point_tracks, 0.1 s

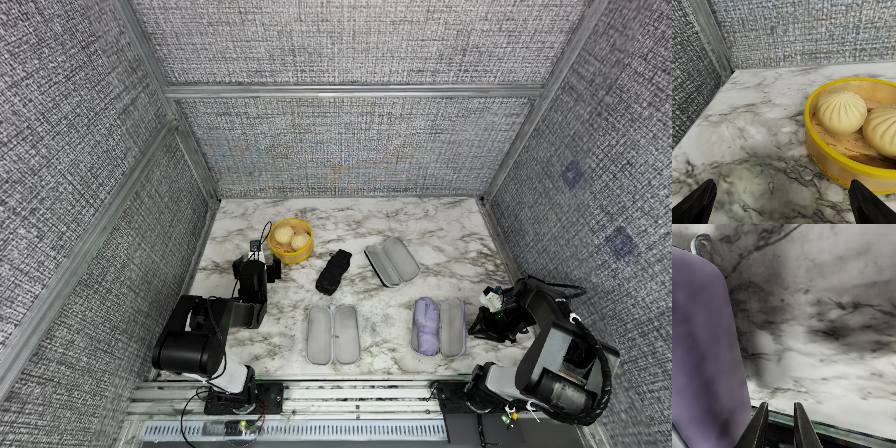R 398 312 828, -37 56 74, 89 44 12, 17. L -253 112 939, -20 -49 85, 98 -4 21, 92. Camera 905, -1 -63 -77
0: (509.1, 320.0, 0.738)
1: (469.4, 330.5, 0.825)
2: (480.3, 335.5, 0.830)
10: (257.1, 283.0, 0.837)
11: (275.9, 257.3, 0.951)
12: (240.2, 259.5, 0.927)

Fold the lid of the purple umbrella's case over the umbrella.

0: (503.7, 322.9, 0.762)
1: (465.7, 331.5, 0.851)
2: (473.5, 334.9, 0.856)
